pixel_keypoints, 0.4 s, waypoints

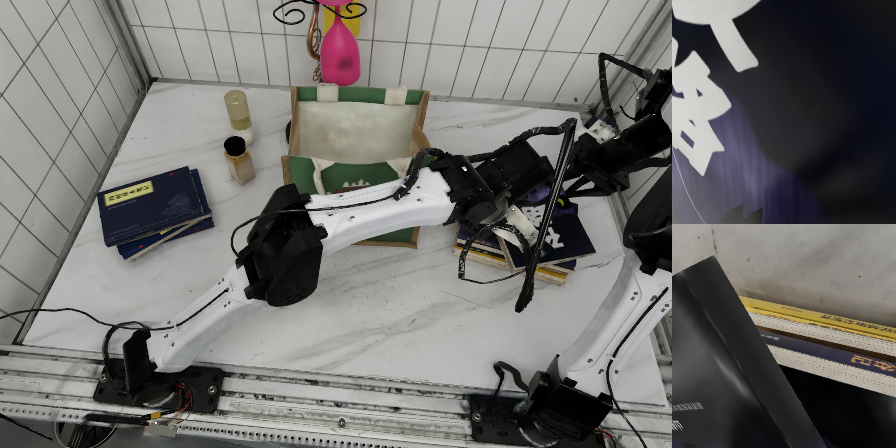R 413 -71 786, -44 40 80, 85 48 22, 41. L 290 -25 768, 49 4 87, -61 73 31, 41. Camera 742, 1 -55 -84

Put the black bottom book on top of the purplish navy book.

R766414530692451515711476517 L651468498657489494679453491
